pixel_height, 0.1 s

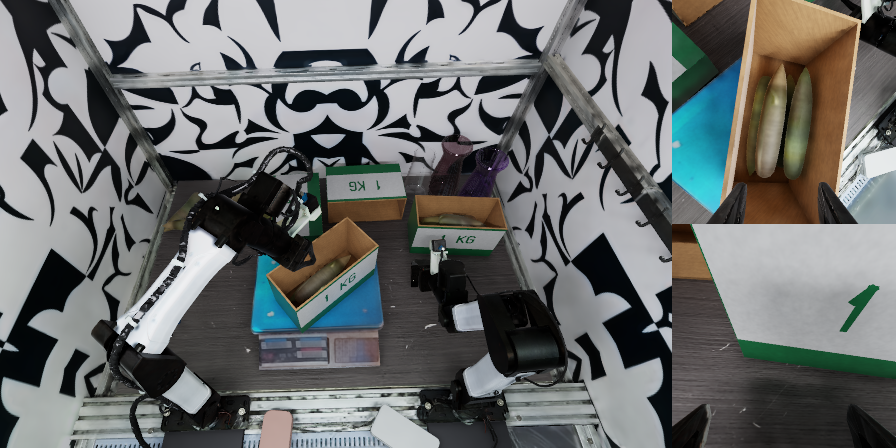R 263 907 489, -4 52 85, 100 -6 8, 91. L -79 662 379, 44 88 19, 73 -23 -64, 46. Camera 959, -1 82 57, 100 1 0

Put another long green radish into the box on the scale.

R430264052500500500500 L281243288496455498507
